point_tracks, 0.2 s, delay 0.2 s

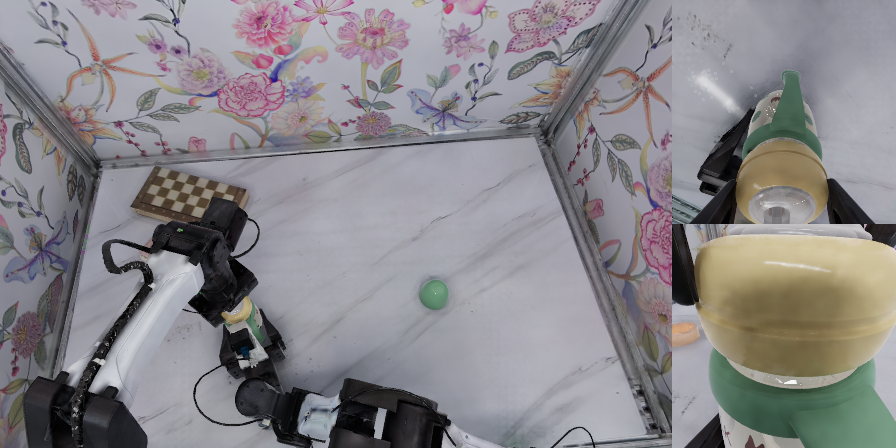R -181 196 879, -38 -76 53, 92 -36 14, 70. L -188 144 803, 2 48 88, 62 -69 36, 56. Camera 902, -2 -47 -88
0: (262.6, 380.7, 0.816)
1: (223.0, 332.3, 0.872)
2: (266.1, 314.4, 0.885)
10: (214.5, 279.4, 0.698)
11: (246.7, 288.1, 0.817)
12: (216.8, 320.1, 0.790)

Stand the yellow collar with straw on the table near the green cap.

0: (261.5, 380.5, 0.814)
1: (223.6, 331.2, 0.870)
2: (262.6, 314.8, 0.882)
10: (201.7, 267.1, 0.641)
11: (236.2, 277.7, 0.759)
12: (209.9, 308.4, 0.736)
